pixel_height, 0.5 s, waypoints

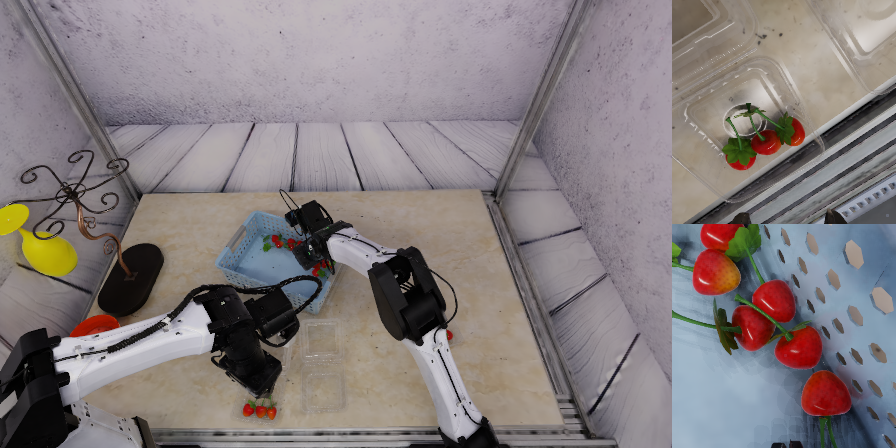R -82 837 622, -29 84 46, 78 -7 63, 0. L -151 766 249, 10 98 -15, 80 -17 -58, 31. Camera 874, -1 75 66, 100 1 0

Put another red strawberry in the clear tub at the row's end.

R312245106501500500500 L250373137499501502501
